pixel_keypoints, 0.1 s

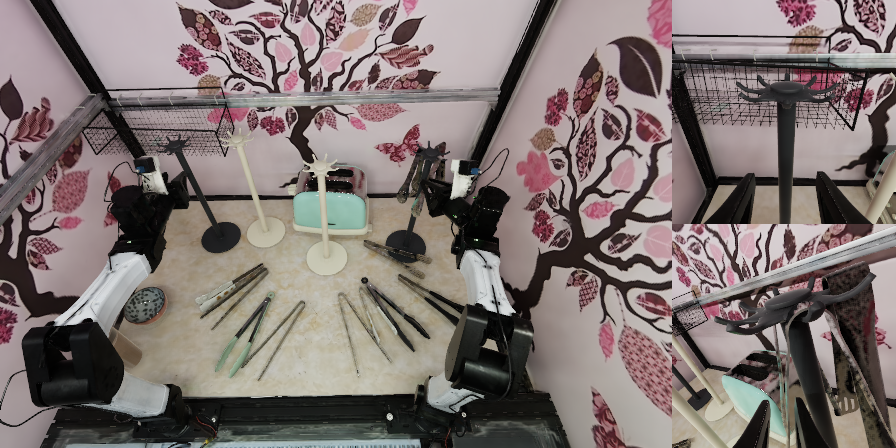R 235 -105 785, -49 -66 57, 84 -19 51, 19. L -422 -124 796, -1 -76 65, 100 -2 0, 45. Camera 883, -2 -64 -77

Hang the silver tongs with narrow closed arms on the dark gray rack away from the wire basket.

R633501464590457467603452473 L323480500354429500326430500
